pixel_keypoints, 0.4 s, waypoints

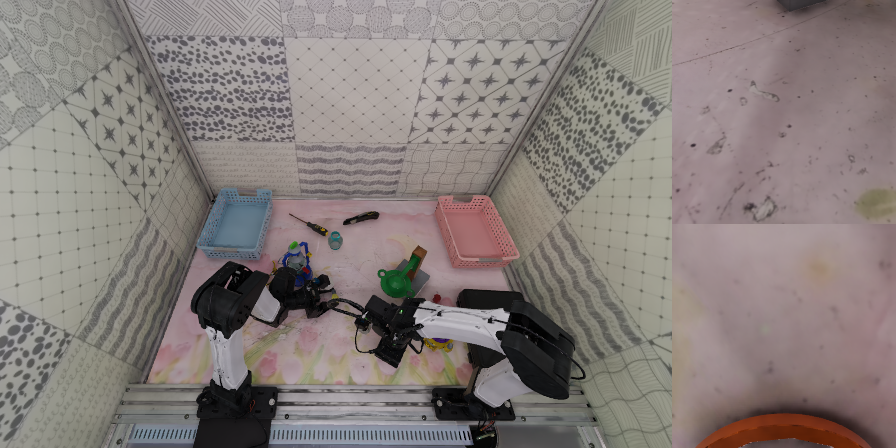R 157 361 828, -2 63 78, 50 -67 55, 66. L -13 237 926, 87 5 49, 30 74 -61, 51. Camera 886, 1 -63 -77

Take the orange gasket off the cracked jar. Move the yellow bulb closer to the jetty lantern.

R562665500549704503559668497 L462616500499625499495600493
